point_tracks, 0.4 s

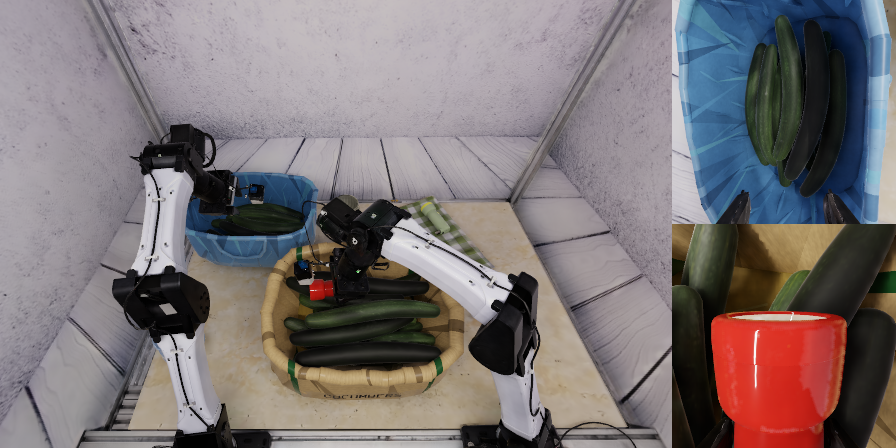R 6 148 693, -28 64 72, -11 -77 63, 48. L -251 -52 771, 25 24 94, -7 97 -23, 39. Camera 803, -1 -66 -75
0: (356.0, 260.0, 0.607)
1: (340.6, 303.2, 0.672)
2: (337.0, 276.1, 0.715)
10: (205.1, 186.6, 0.658)
11: (234.3, 214.7, 0.764)
12: (237.6, 192.2, 0.777)

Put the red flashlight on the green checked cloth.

0: (355.6, 259.3, 0.599)
1: (337.1, 301.9, 0.665)
2: (334.0, 274.3, 0.706)
10: (205.1, 186.6, 0.658)
11: (234.3, 214.9, 0.764)
12: (237.7, 192.2, 0.777)
